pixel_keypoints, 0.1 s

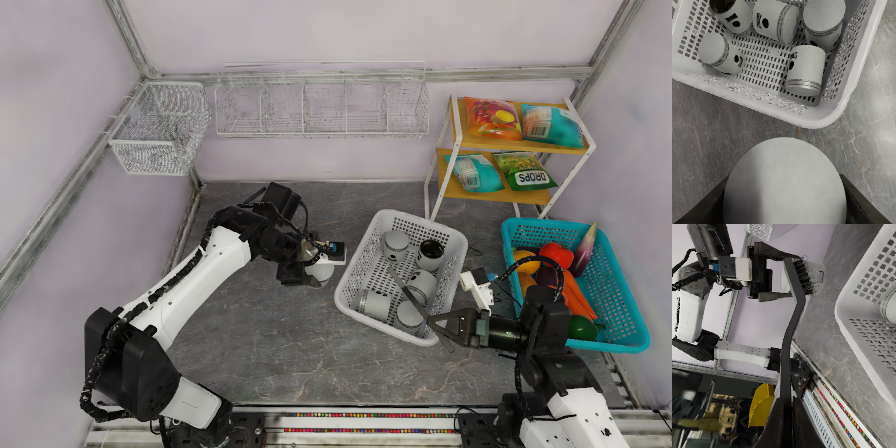R 187 187 658, -96 -11 26, 21 36 91, 8. L -42 96 758, 53 40 75, -10 91 -41, 65. Camera 852, -2 -63 -78

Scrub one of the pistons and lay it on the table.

R650672520585666506584667495 L442539508473597501483551491
